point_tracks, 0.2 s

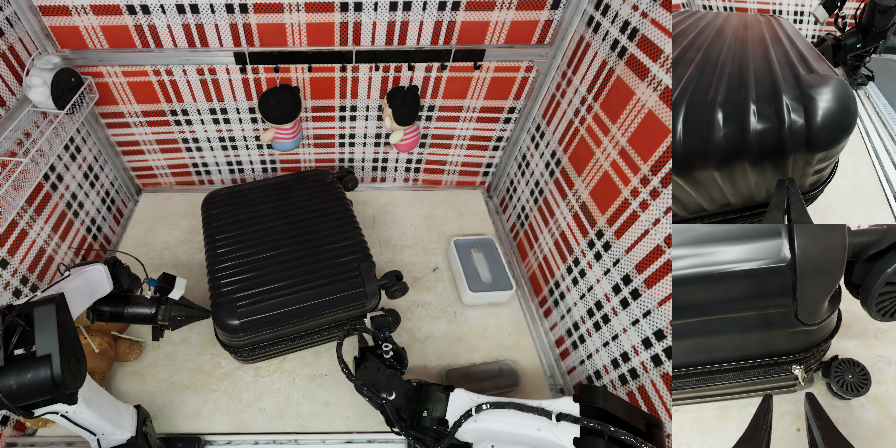R 66 235 798, -22 -45 87, 98 -12 19, 26. L -271 185 779, 94 14 29, 10 73 -67, 0. Camera 885, -1 -64 -77
0: (386.5, 381.8, 0.694)
1: (356.8, 337.6, 0.794)
2: (377.7, 333.8, 0.803)
10: (140.2, 309.5, 0.744)
11: (203.6, 318.4, 0.772)
12: (204.9, 309.7, 0.786)

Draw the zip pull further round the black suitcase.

0: (386.1, 381.4, 0.693)
1: (355.7, 337.1, 0.792)
2: (377.2, 333.2, 0.801)
